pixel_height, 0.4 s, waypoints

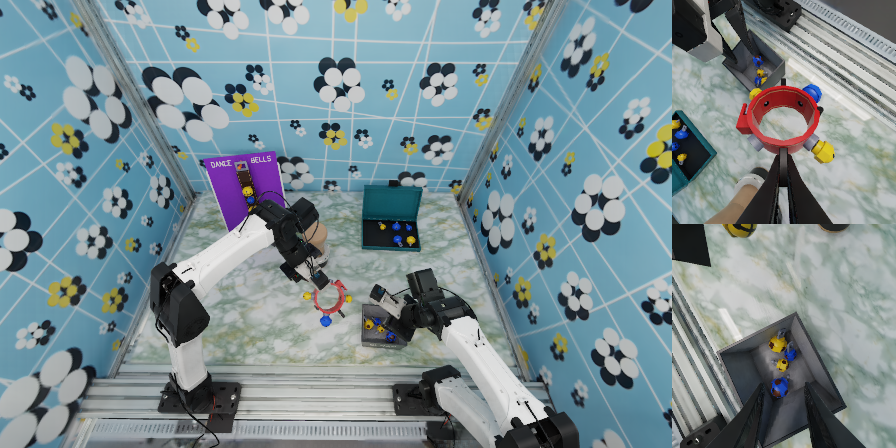R 146 780 287, -42 87 24, 52 1 85, 41. L -56 687 358, 41 88 -24, -75 18 -64, 8. Camera 880, 0 78 63, 100 0 0

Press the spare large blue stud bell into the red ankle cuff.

R394299113506521502499 L315281192500500500492
